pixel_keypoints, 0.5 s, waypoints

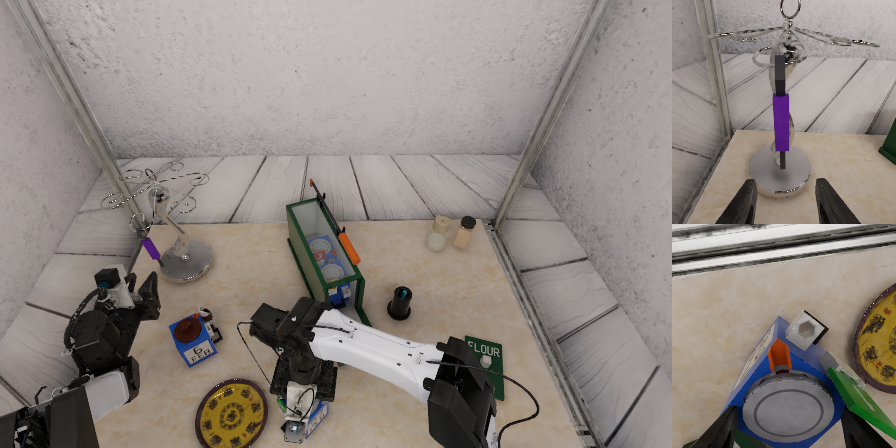R -64 341 715, -7 79 61, -99 -12 4, 71. L -428 121 793, -5 -71 71, 100 -6 1, 40. Camera 863, 2 -69 -72

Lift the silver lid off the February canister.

R470706499479758500460754497 L288655500320580500296583500
